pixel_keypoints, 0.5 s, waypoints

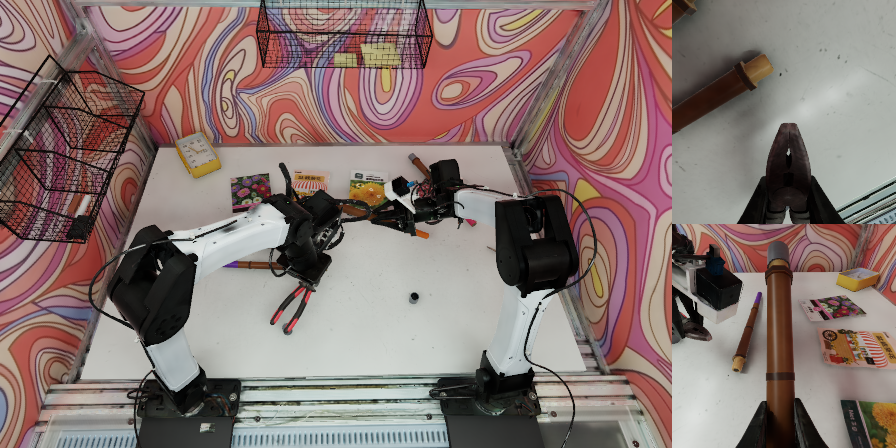R 94 -16 896, -96 15 24, 1 -83 56, 19. L -56 123 848, 13 57 81, 85 36 -39, 25. Camera 854, 1 -57 -82

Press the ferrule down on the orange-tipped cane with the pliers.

R590478501540496506539485494 L419497487460540469454536466
